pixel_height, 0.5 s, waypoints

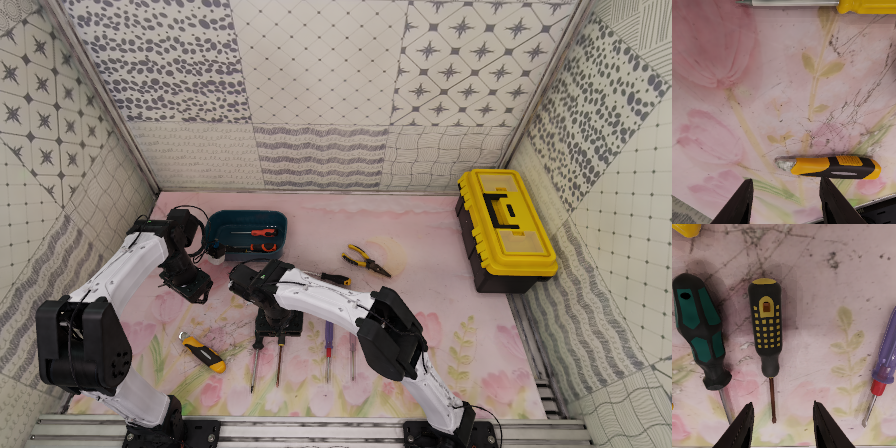R -114 829 331, 1 100 1, 100 -1 -1, 44. L -336 790 409, 0 100 -1, 84 0 -55, 49. Camera 902, 1 78 63, 100 -1 0

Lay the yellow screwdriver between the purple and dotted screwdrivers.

R348327106499499499501 L230285100500603499499
